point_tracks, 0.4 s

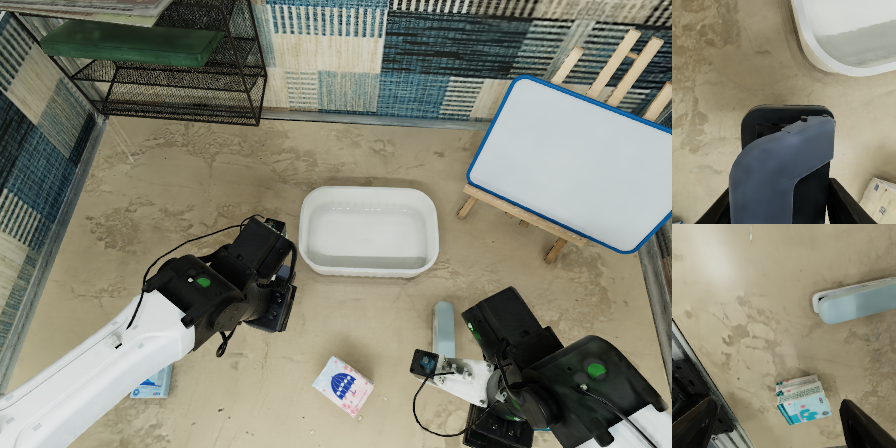R 203 235 582, 0 41 91, 34 -86 39, 91. L -109 118 681, 11 17 98, 95 26 -15, 56. Camera 762, -1 -42 -91
0: (520.3, 392.3, 0.473)
1: (477.3, 440.5, 0.561)
2: (494.0, 357.2, 0.604)
10: (242.4, 298.4, 0.564)
11: (289.6, 305.2, 0.675)
12: (245.1, 291.4, 0.687)

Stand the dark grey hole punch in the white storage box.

0: (520.4, 392.2, 0.473)
1: (477.1, 440.8, 0.560)
2: (494.0, 356.6, 0.604)
10: (278.0, 260.6, 0.562)
11: (304.9, 264.6, 0.679)
12: (283.5, 261.1, 0.683)
